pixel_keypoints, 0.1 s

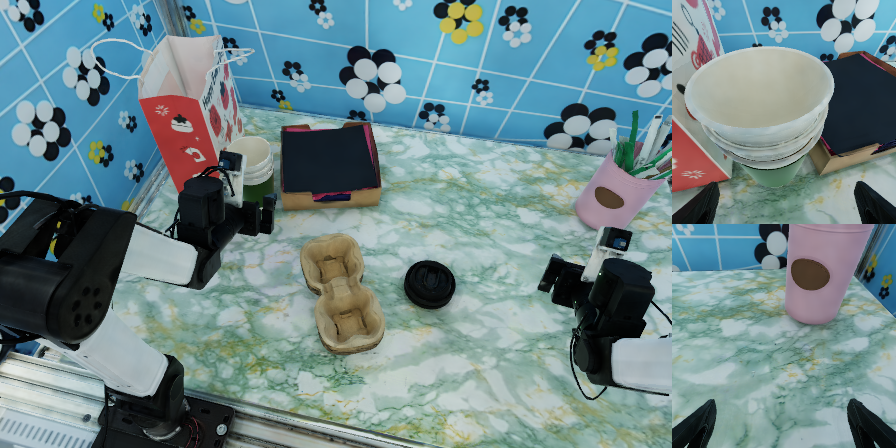R 430 76 763, 33 -42 85, 94 25 -24, 94. L -167 -55 840, 22 -48 85, 97 17 -16, 94. Camera 728, -1 -60 -80

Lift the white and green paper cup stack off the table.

L388503504442462503386449501
